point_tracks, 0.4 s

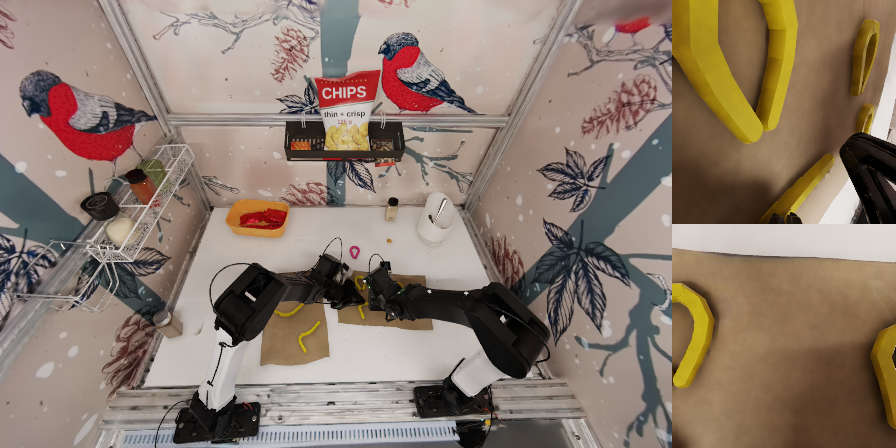R 150 242 902, -1 16 99, 100 2 1, 0. L 84 256 902, 81 39 43, 58 -54 -61, 0. Camera 858, 2 -67 -74
0: (388.4, 301.3, 0.783)
1: (378.1, 296.8, 0.902)
2: (384.1, 296.9, 0.902)
10: (331.6, 290.7, 0.850)
11: (363.2, 300.1, 0.896)
12: (359.3, 302.3, 0.908)

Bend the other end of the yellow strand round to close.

0: (387.7, 303.3, 0.792)
1: (377.5, 298.7, 0.910)
2: (383.5, 298.8, 0.910)
10: (331.7, 291.3, 0.850)
11: (362.9, 300.8, 0.897)
12: (359.0, 303.0, 0.909)
